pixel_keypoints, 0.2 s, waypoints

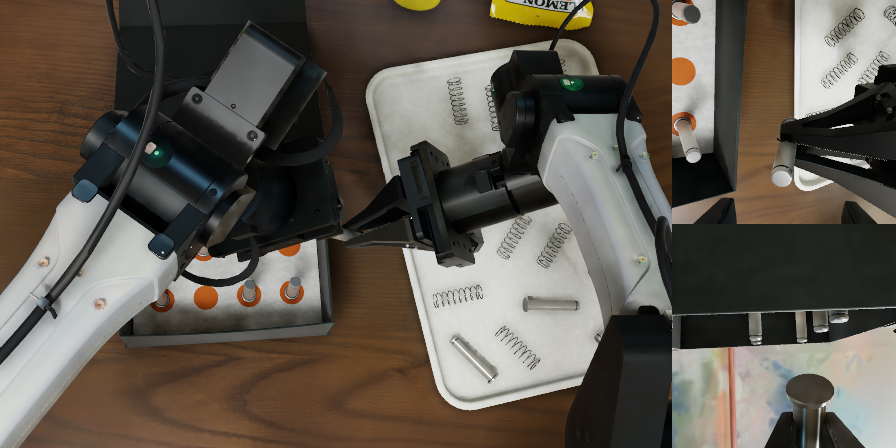R 18 9 769, -88 29 37, 20 94 -26, 10. L -19 -8 703, 38 12 92, 90 -26 -34, 39. Camera 872, 11 -24 -96

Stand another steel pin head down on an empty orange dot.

R647448488513489480517522484 L423458540524478533456510534
